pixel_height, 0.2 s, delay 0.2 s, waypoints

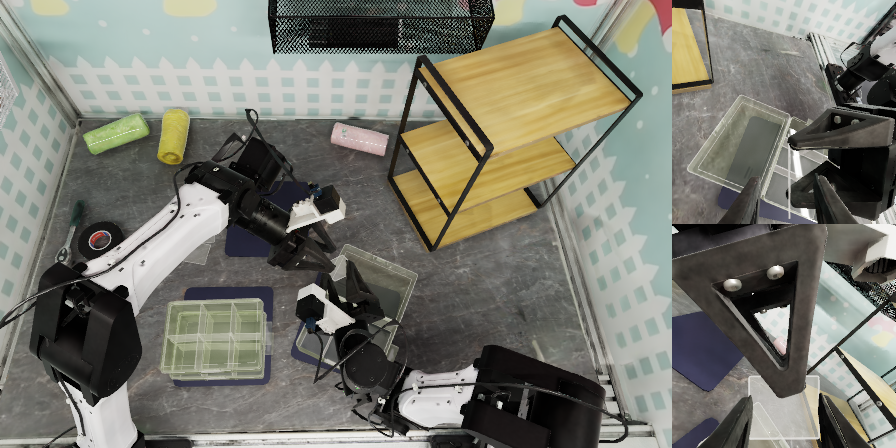R 34 698 280, -20 0 98, 77 -62 16, 47. L 14 679 304, 81 52 -26, -9 -33 -94, 39. Camera 863, 4 88 47, 100 -4 0

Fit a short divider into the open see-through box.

R339275164499501500496 L329262174498501499501
